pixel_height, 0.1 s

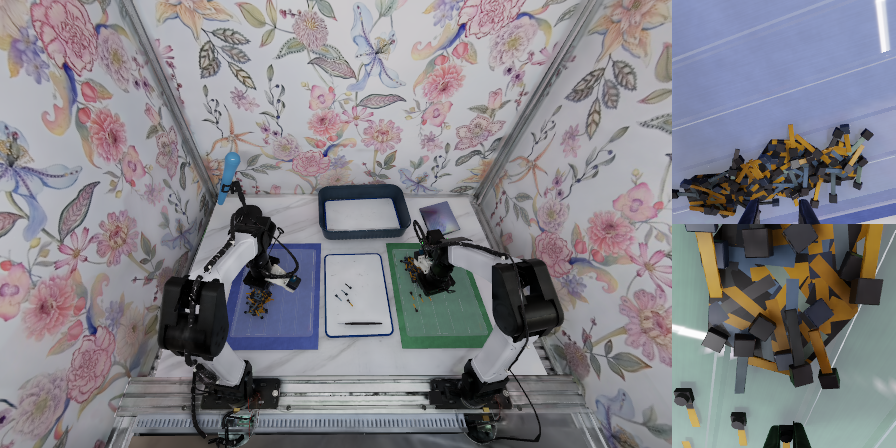R 315 850 425, 1 100 -2, 96 0 27, 6. L -202 782 415, 0 100 0, -33 0 -95, 21. Camera 873, 1 76 64, 100 -1 0

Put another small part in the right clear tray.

R430291036500500500515 L267285091500500500501
